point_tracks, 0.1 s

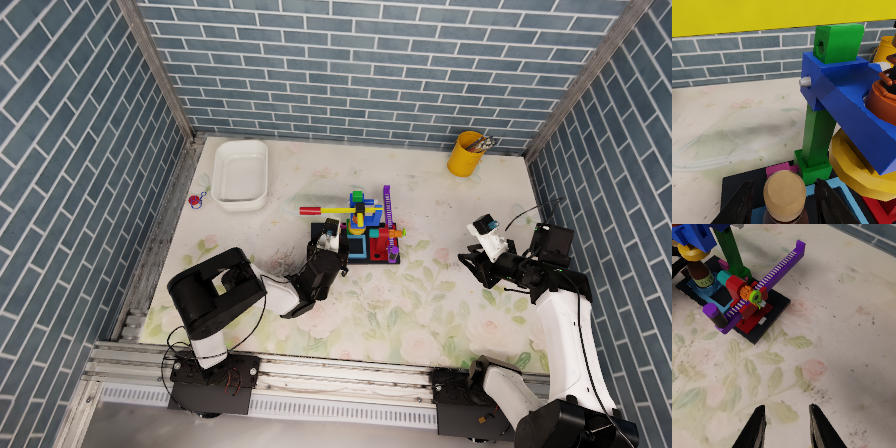R 306 71 813, -47 -17 87, 79 -51 32, 31. L -2 23 916, 23 -69 69, 97 23 -10, 45. Camera 911, 2 -51 -86
0: (515.3, 269.1, 0.708)
1: (460.8, 260.6, 0.804)
2: (475.5, 248.7, 0.821)
10: (323.3, 268.5, 0.833)
11: (347.2, 235.7, 0.912)
12: (323.3, 230.0, 0.919)

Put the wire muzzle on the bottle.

0: (515.4, 269.0, 0.708)
1: (460.8, 260.6, 0.804)
2: (475.5, 248.7, 0.821)
10: (322.3, 270.5, 0.829)
11: (346.1, 237.2, 0.909)
12: (321.7, 231.6, 0.915)
